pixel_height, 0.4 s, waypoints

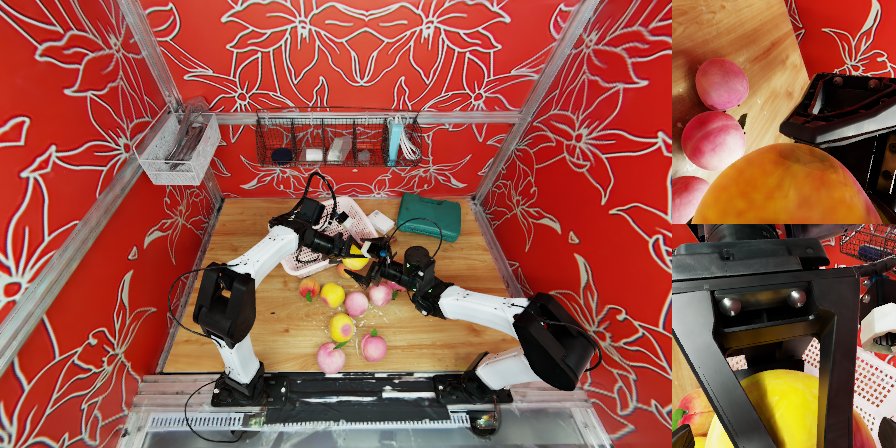R 60 658 435, -84 14 52, 48 -24 84, 98. L 61 661 435, 89 45 -11, 39 -86 -34, 75. Camera 869, 0 76 65, 100 0 0

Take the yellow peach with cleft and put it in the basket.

R356256209500500500500 L357257208500500500460
